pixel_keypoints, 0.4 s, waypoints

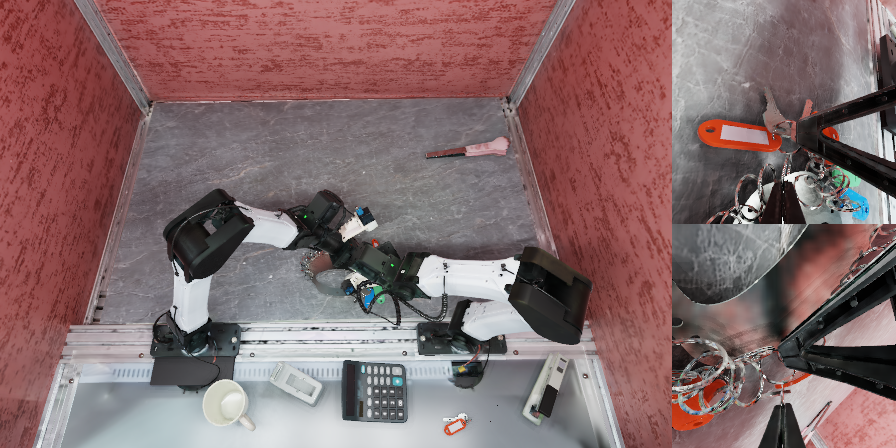R 113 81 992, -5 -20 98, -49 -85 -20, 1. L 70 85 1012, 78 43 45, 21 50 -84, 1. Camera 968, -1 -46 -89

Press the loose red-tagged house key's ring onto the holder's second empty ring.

R555573500550552499547546500 L490521500529553502528548496
